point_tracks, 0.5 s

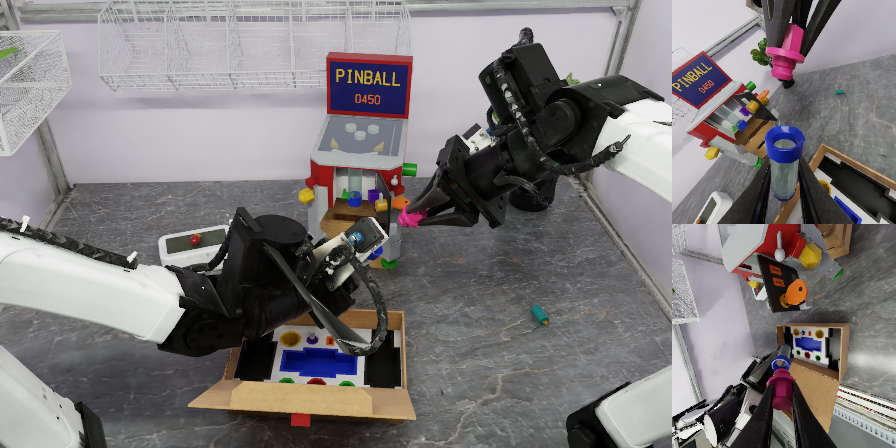R 106 -16 713, -67 40 63, 68 66 30, 19. L 24 51 755, 61 -23 76, 57 80 -22, 24. Camera 678, 0 -81 -58
0: (503.7, 165.8, 0.638)
1: (411.0, 200.1, 0.707)
2: (431.3, 221.5, 0.719)
10: (293.0, 291.8, 0.664)
11: (363.8, 276.4, 0.750)
12: (344.5, 249.1, 0.759)

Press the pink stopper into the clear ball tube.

0: (481.8, 159.1, 0.630)
1: (402.6, 209.7, 0.705)
2: (416.2, 227.2, 0.701)
10: (293.0, 291.8, 0.664)
11: (361.3, 272.9, 0.751)
12: (346.9, 252.5, 0.758)
